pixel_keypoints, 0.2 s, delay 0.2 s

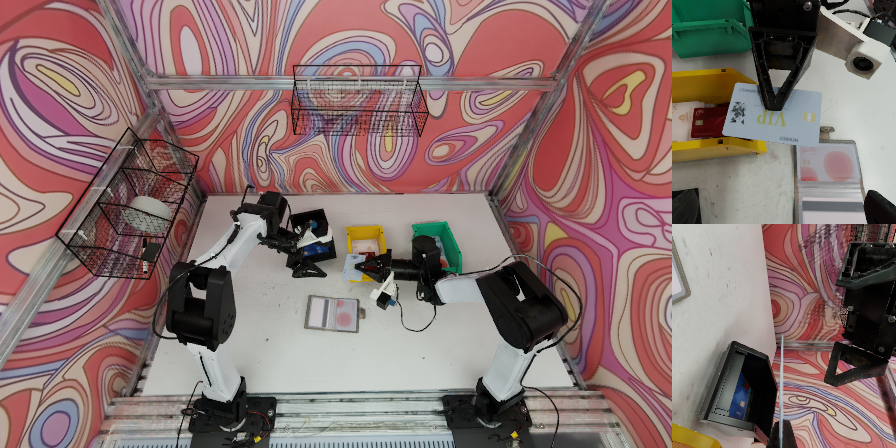R 64 119 861, -98 -3 21, -13 -68 -72, 0. L -34 93 830, 82 42 40, -6 75 -66, 91. Camera 878, 0 -64 -77

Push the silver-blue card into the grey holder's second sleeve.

R563572503519571489519567496 L450525501486582500491527505
